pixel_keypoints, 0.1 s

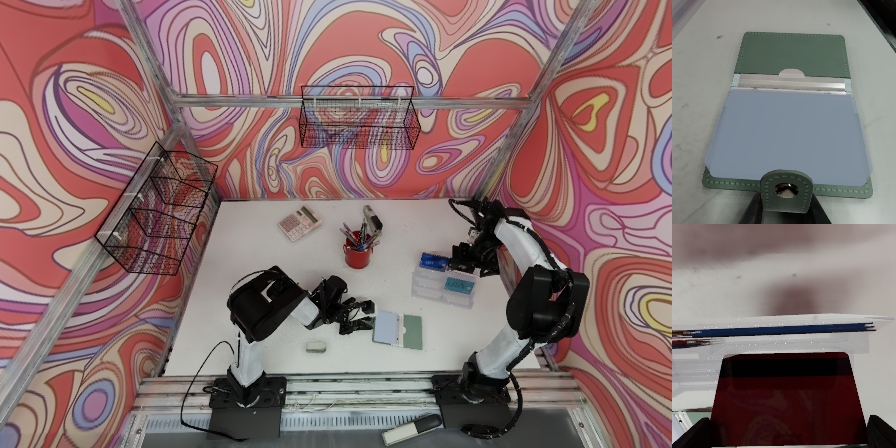R 409 145 858, -2 66 75, 96 23 -17, 84. L 105 316 873, 85 40 34, -9 76 -65, 21. Camera 888, 1 -63 -77

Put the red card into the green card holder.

R646529506615556510646567510 L501632500533656504533641497
